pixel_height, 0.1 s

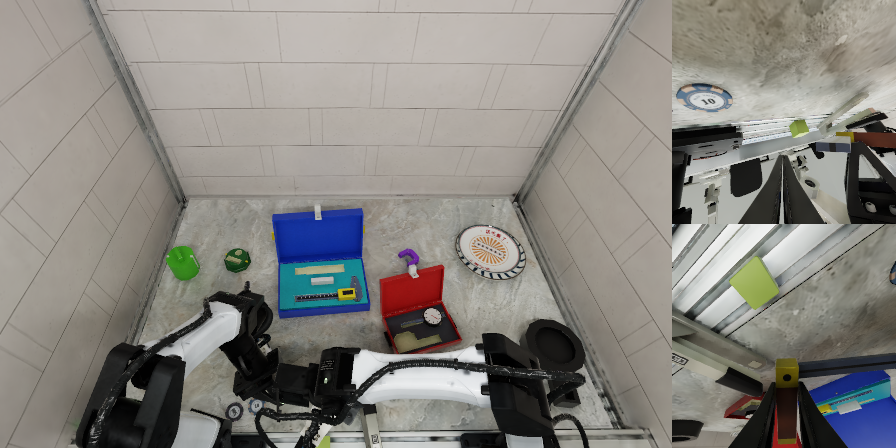R 5 798 217, 1 97 23, -85 -11 52, 21. L -115 809 211, 46 77 -44, 87 -29 40, 0. Camera 886, 1 76 65, 100 -1 0

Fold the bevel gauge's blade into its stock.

R336395086500500499489
